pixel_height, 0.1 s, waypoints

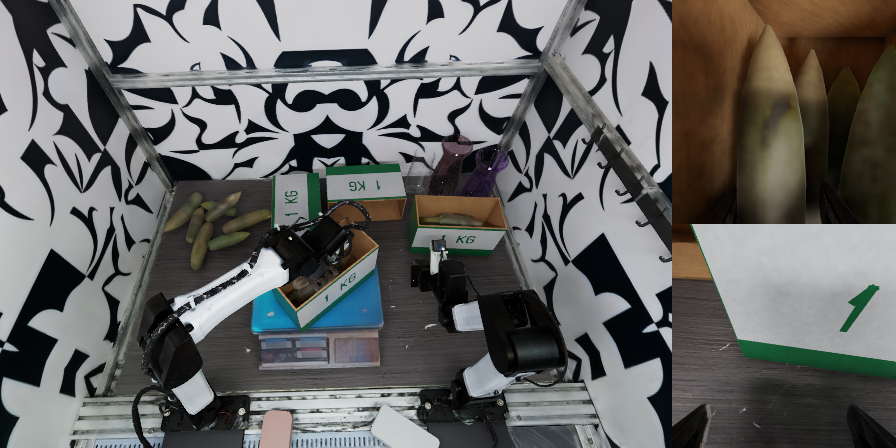R 263 907 489, -4 52 85, 100 -6 8, 91. L -50 776 403, 9 92 38, 69 22 -69, 48. Camera 959, -1 82 57, 100 1 0

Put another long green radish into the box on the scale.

R430264052500500500500 L319271179498500501499
